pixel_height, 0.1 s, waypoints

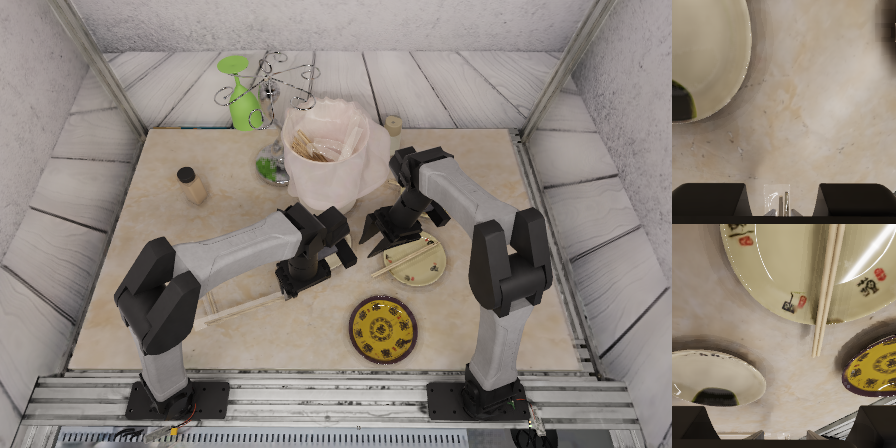R 69 754 382, -37 91 -21, 46 -2 -89, 36. L -110 794 287, -6 100 -3, 49 0 -87, 12. Camera 866, 0 86 51, 100 0 0

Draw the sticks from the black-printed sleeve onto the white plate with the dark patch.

R363247112501499500501 L294289070505504491494
